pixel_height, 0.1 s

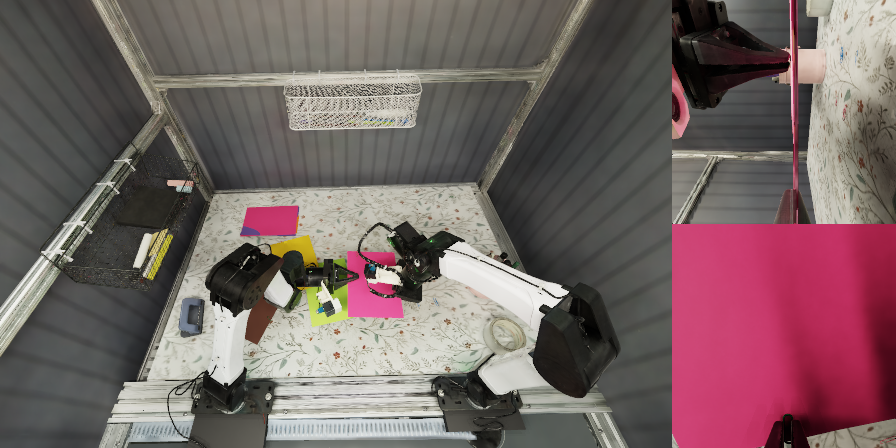R 150 709 311, -19 98 4, 21 0 98, 6. L 31 721 367, 100 2 1, -2 100 -3, 0. Camera 821, -2 79 62, 100 3 0

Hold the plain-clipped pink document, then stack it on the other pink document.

R404294105498500493496 L354276105502500498499
